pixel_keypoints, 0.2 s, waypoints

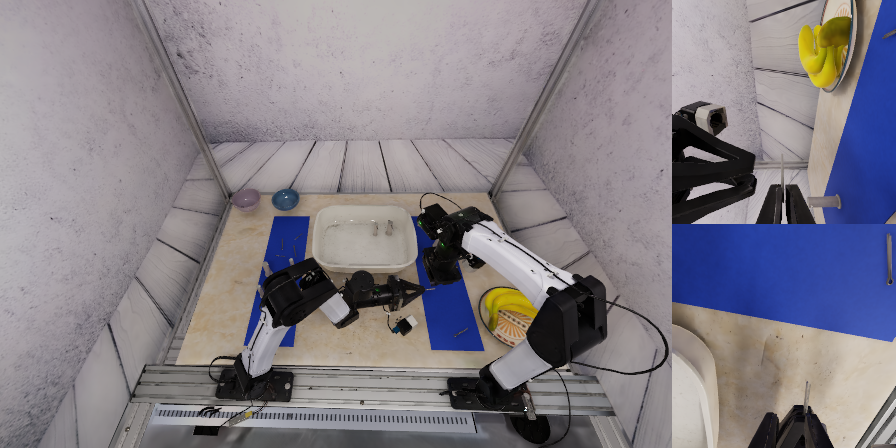R 272 155 786, 2 64 77, 14 76 -64, 14. L 238 189 804, 99 -11 6, 3 66 75, 2. Camera 862, -4 -65 -76

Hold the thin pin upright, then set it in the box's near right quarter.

R615538492599564498607583494 L542606500582600496584597504
